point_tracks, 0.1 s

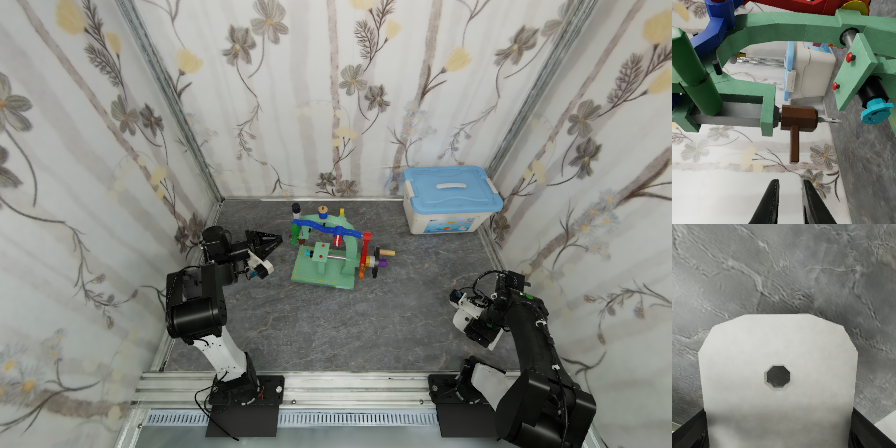R 426 304 824, 4 51 86, 67 -65 36, 83. L -184 50 867, 93 -27 26, 0 69 73, 17. Camera 897, 0 -63 -78
0: (496.1, 316.2, 0.721)
1: (469.1, 338.8, 0.806)
2: (485.8, 311.9, 0.843)
10: (239.1, 251.2, 0.835)
11: (278.6, 243.6, 0.880)
12: (276.8, 236.1, 0.853)

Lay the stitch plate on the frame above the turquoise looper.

0: (482.4, 319.6, 0.710)
1: (457.6, 334.6, 0.809)
2: (471.1, 308.7, 0.834)
10: (239.6, 263.0, 0.825)
11: (279.6, 255.3, 0.869)
12: (277.4, 246.5, 0.848)
